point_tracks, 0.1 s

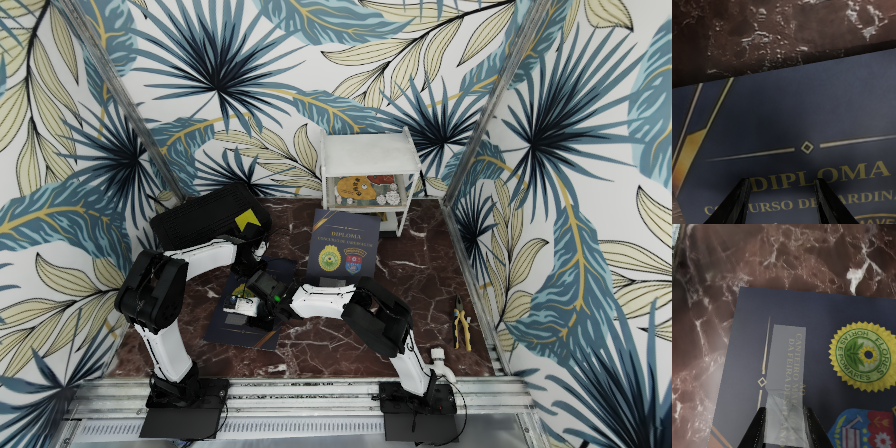R -257 281 841, -67 45 59, 2 -78 62, 27. L -280 169 971, -5 42 91, 95 30 -9, 45. Camera 895, 3 -63 -78
0: (271.5, 307.3, 0.770)
1: (248.0, 326.2, 0.826)
2: (251.4, 310.6, 0.855)
10: (246.3, 262.8, 0.863)
11: (263.5, 276.2, 0.968)
12: (246.1, 270.2, 0.974)

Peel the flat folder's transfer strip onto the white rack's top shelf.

0: (272.8, 307.6, 0.768)
1: (249.4, 324.9, 0.827)
2: (252.5, 311.3, 0.852)
10: (247.3, 269.1, 0.871)
11: (263.4, 284.9, 0.971)
12: (246.5, 278.3, 0.979)
